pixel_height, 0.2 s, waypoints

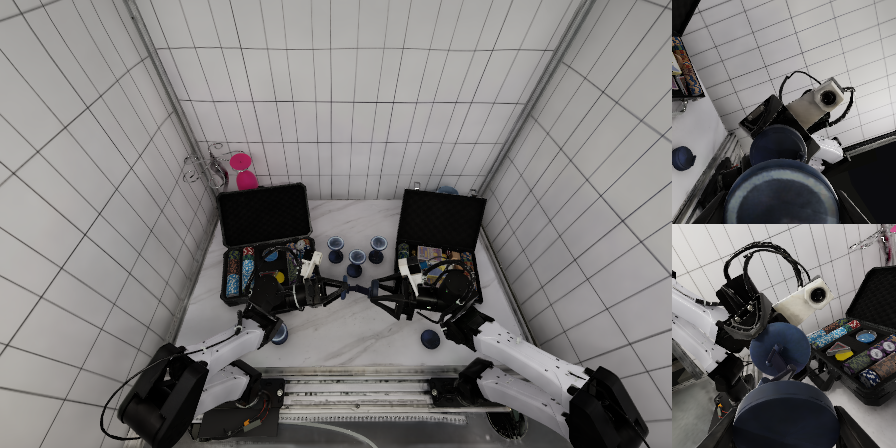R 105 634 307, -99 2 16, 16 34 93, 58. L 21 631 315, 98 -11 14, -6 -94 -33, 61. Camera 892, 0 77 64, 100 0 0

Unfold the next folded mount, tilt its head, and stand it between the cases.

R377292258500500500459 L343288258499498501459
